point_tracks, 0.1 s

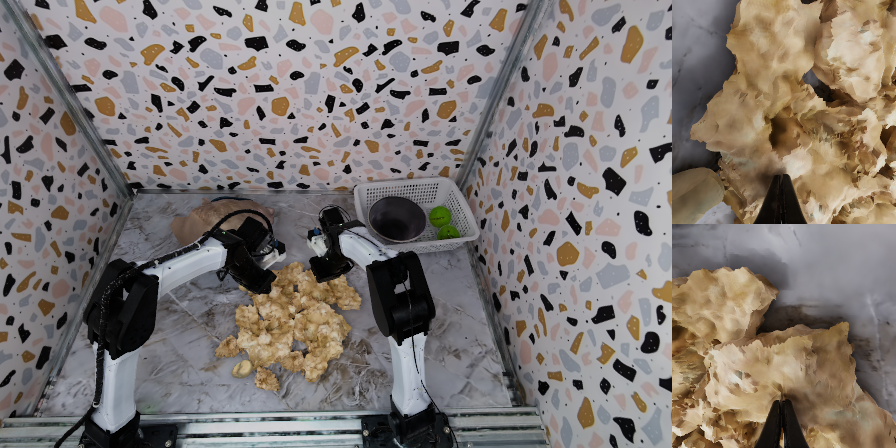R -44 153 1007, -36 55 76, 83 -19 52, 0. L -188 179 975, 29 57 76, 79 31 -54, 0. Camera 930, 4 -63 -78
0: (335.5, 257.8, 0.916)
1: (317.4, 279.0, 1.002)
2: (323.5, 277.1, 1.012)
10: (245.7, 268.6, 0.883)
11: (269.6, 291.1, 0.970)
12: (264.6, 288.1, 0.980)

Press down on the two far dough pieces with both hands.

0: (337.0, 265.4, 0.930)
1: (321.7, 288.8, 1.013)
2: (327.8, 286.9, 1.022)
10: (245.0, 277.1, 0.899)
11: (264.9, 302.3, 0.981)
12: (259.9, 299.2, 0.992)
